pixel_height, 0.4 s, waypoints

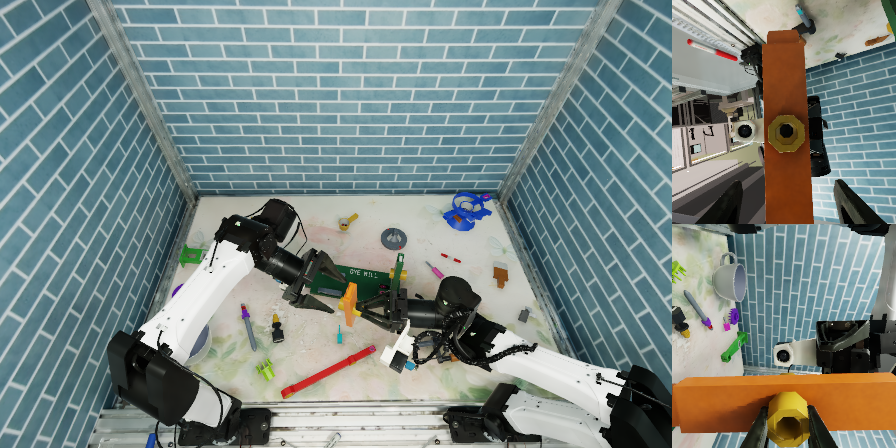R 57 642 301, -99 6 10, -7 -99 -9, 26. L 1 602 316, 84 48 -25, 36 -15 92, 65. Camera 903, 1 77 64, 100 -1 0

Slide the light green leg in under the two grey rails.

R362309262501500501486 L332292304497501501501
